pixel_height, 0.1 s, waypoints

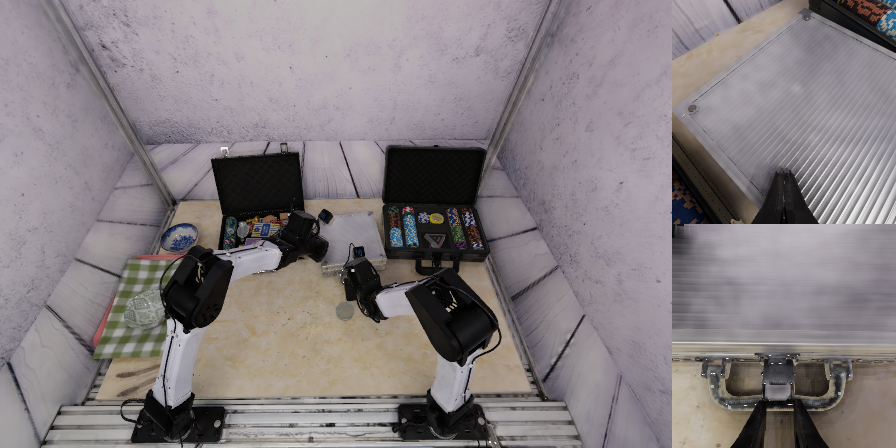R 66 852 509, -11 70 70, 99 0 16, 18. L -37 806 619, 48 65 59, 77 1 -64, 0. Camera 884, 0 76 65, 100 0 0

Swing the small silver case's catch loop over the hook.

R357279027499500500499 L323251050491500506500
